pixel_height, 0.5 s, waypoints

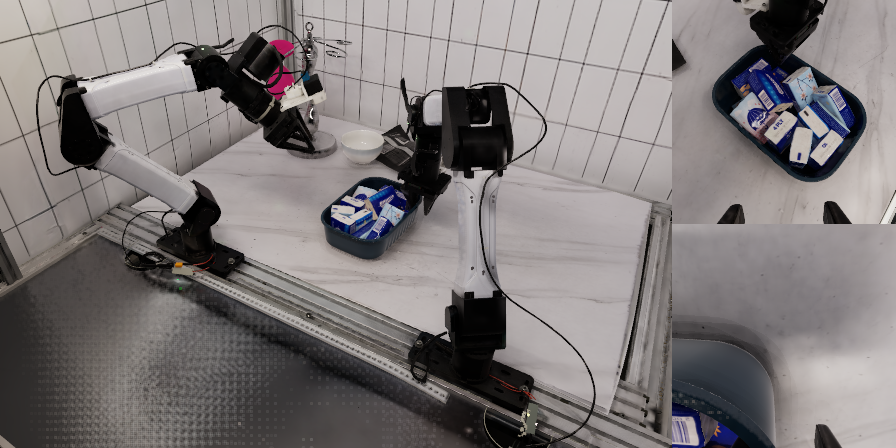R 196 664 968, 0 100 9, 83 5 -55, 29. L -55 486 938, 72 69 9, 11 1 -99, 43. Camera 718, 0 59 81, 100 -1 0

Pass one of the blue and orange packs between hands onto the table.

R417188121505490506501 L321158191504530529490
